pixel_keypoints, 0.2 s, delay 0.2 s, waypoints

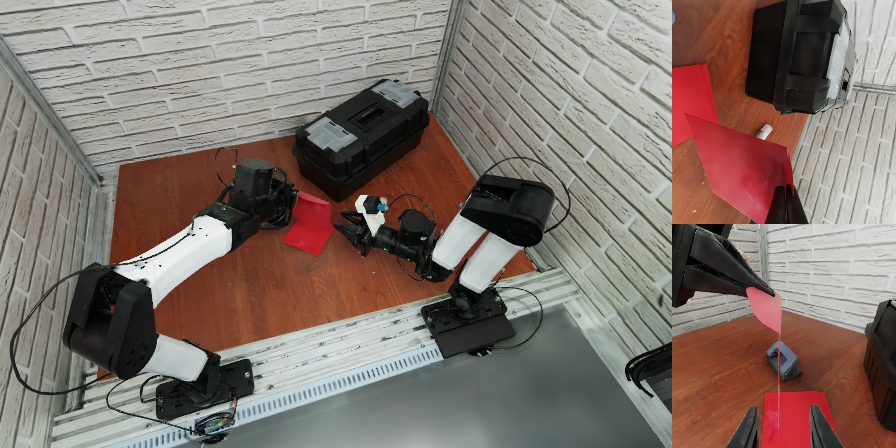R 15 -8 903, -88 -36 30, 47 -71 53, 32. L -96 -71 876, 40 -29 87, 24 -88 -40, 1. Camera 877, 0 -60 -80

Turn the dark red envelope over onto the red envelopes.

R551522499499507497511481502 L430472496460448497459457494
